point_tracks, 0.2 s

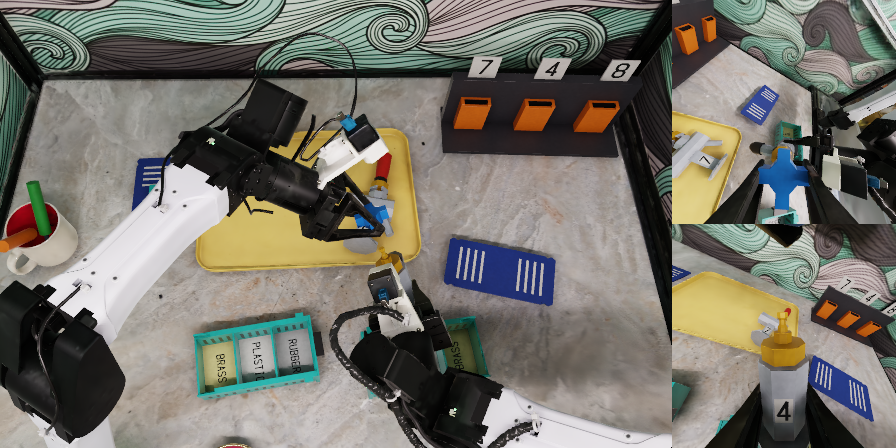R 90 96 802, -4 -63 78, 92 -32 -21, 40. L 45 -6 734, 86 35 38, 14 54 -83, 41. Camera 901, 0 -43 -90
0: (412.5, 363.3, 0.709)
1: (380.1, 299.1, 0.809)
2: (420.8, 286.6, 0.796)
10: (287.5, 184.0, 0.688)
11: (375.8, 233.0, 0.708)
12: (366.5, 207.1, 0.759)

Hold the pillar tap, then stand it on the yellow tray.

0: (412.7, 363.3, 0.709)
1: (393.6, 294.9, 0.804)
2: (407.2, 290.7, 0.800)
10: (278.3, 181.3, 0.683)
11: (362.9, 223.5, 0.722)
12: (360.0, 215.2, 0.739)
